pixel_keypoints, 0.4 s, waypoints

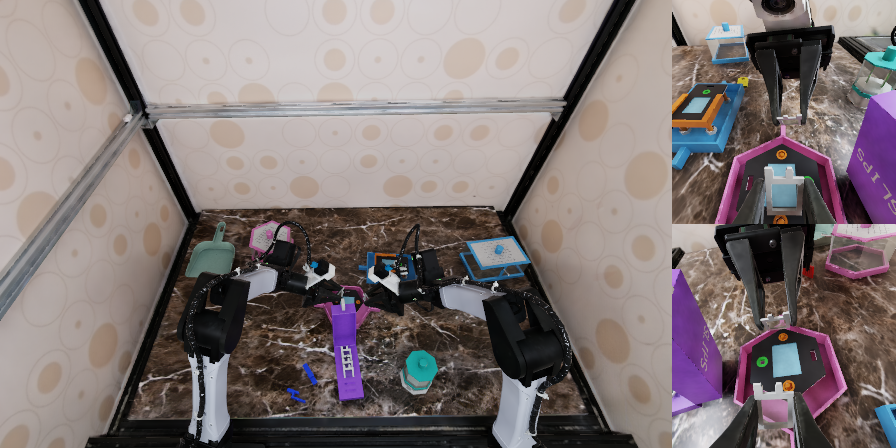R 91 204 930, -88 24 40, 15 -65 74, 25. L 4 191 935, 95 26 17, -8 73 -68, 25. Camera 907, -1 -67 -74

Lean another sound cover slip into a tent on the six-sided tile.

R568594507525611502526594493 L460586499501610503502593497
